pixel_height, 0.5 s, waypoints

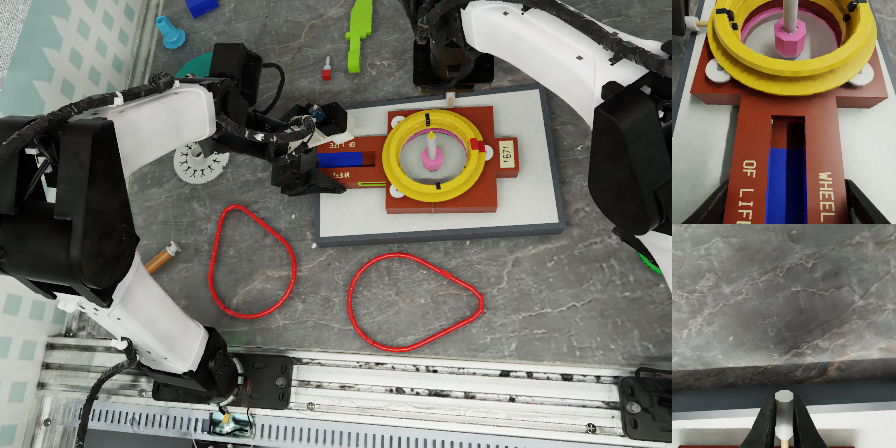R 40 664 435, 0 97 24, 100 2 -7, 12. L -131 664 324, 71 71 -3, -5 0 -100, 72. Camera 712, -19 93 32, 98 20 0

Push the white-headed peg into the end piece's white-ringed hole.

R451083050500500500488 L337162048500500500459
